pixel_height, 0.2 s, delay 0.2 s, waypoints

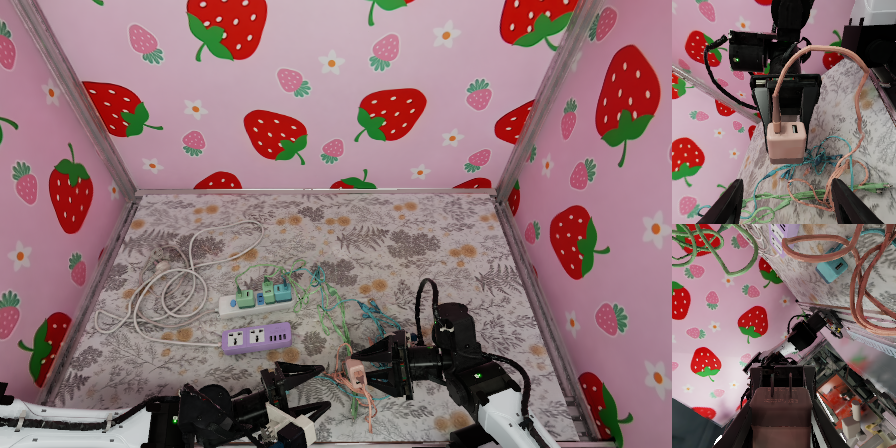R 46 709 260, -97 23 2, 16 73 -66, 39. L -29 686 214, 92 12 37, 16 75 -64, 65. Camera 887, 0 76 65, 100 0 0

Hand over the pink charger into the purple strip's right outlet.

R361367179499500501461 L319388202500499500501
